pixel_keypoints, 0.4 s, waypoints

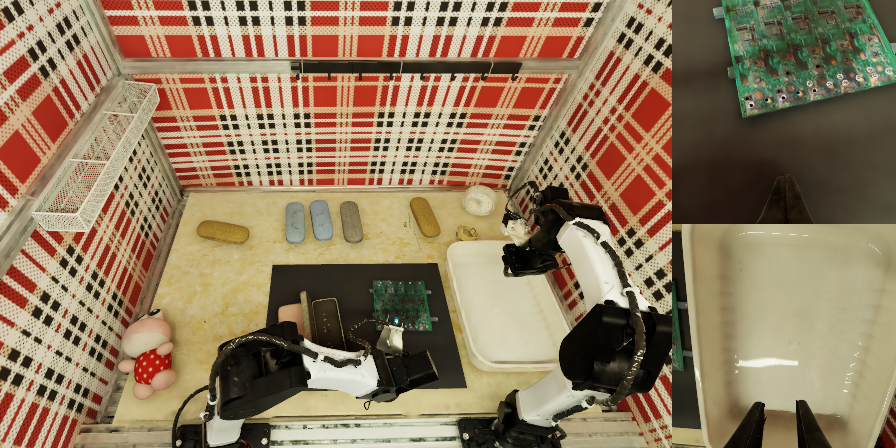R 420 113 848, -3 51 86, 99 -8 9, 20. L 125 308 865, 16 0 99, 97 20 -16, 1. Camera 895, 1 -64 -77

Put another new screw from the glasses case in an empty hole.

R702537500666572500684570500 L548737495561681480556679480
